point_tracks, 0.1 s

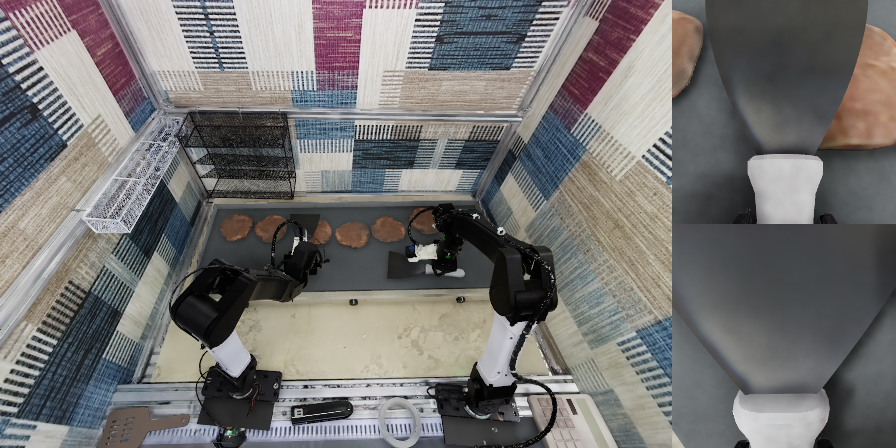R 331 147 924, 2 65 76, 18 -75 64, 31. L -110 102 951, -3 -27 96, 100 0 3, 31. Camera 865, 1 -63 -77
0: (448.1, 247.4, 0.832)
1: (438.0, 275.8, 0.907)
2: (437.3, 262.5, 0.940)
10: (299.6, 269.6, 0.835)
11: (310.6, 254.4, 0.952)
12: (295.4, 254.4, 0.950)

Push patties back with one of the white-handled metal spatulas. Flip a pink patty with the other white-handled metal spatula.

0: (447.9, 246.8, 0.833)
1: (437.4, 270.8, 0.919)
2: (437.2, 265.5, 0.931)
10: (299.6, 269.6, 0.835)
11: (306.0, 254.4, 0.951)
12: (300.1, 254.4, 0.951)
